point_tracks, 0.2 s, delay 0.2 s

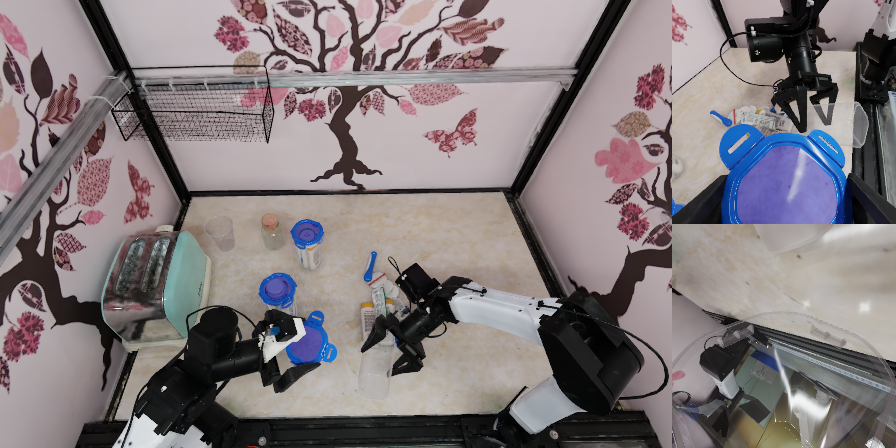R 93 297 763, -70 69 19, 71 70 6, 76. L -58 229 669, 85 -3 52, 35 79 -51, 86. Camera 875, -1 -64 -77
0: (418.9, 324.4, 0.741)
1: (362.9, 344.5, 0.760)
2: (393.8, 374.2, 0.766)
10: (243.9, 357.7, 0.606)
11: (314.4, 370.5, 0.642)
12: (297.8, 317.5, 0.695)

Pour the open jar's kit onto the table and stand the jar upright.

0: (422.9, 329.0, 0.735)
1: (369.1, 352.9, 0.754)
2: (397.3, 379.8, 0.753)
10: (244.0, 357.7, 0.605)
11: (313.6, 367.8, 0.644)
12: (298.6, 319.8, 0.693)
